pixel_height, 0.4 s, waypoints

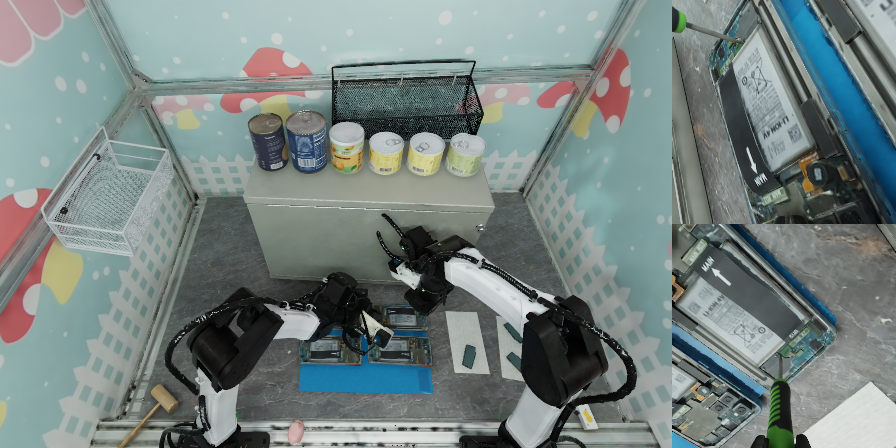R 194 810 386, 1 100 5, 76 -4 65, 12. L 85 885 400, 72 63 27, -41 71 -57, 0. Camera 908, -2 78 62, 100 3 0

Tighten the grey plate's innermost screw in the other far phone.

R424303136500466499488 L377314023499500500500
